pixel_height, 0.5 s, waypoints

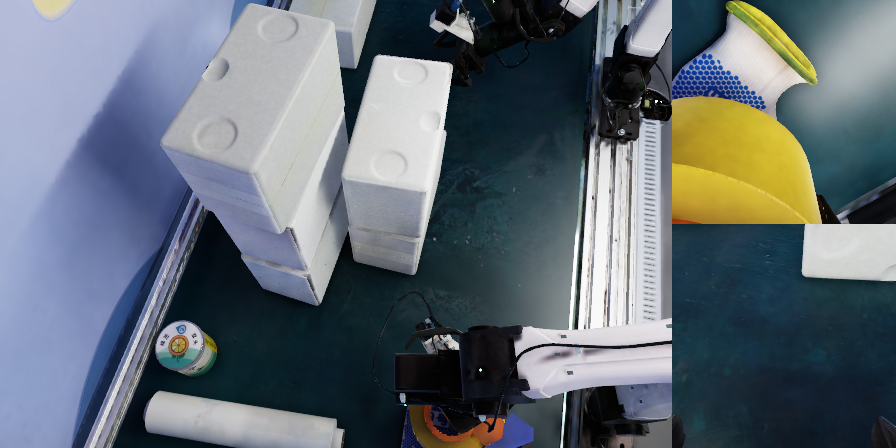R 134 832 768, -81 58 10, 16 5 99, 96. L 120 803 93, 6 100 -2, 85 -4 53, 36. Camera 896, -9 90 43, 100 10 0

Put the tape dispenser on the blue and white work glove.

L458404066502506506484
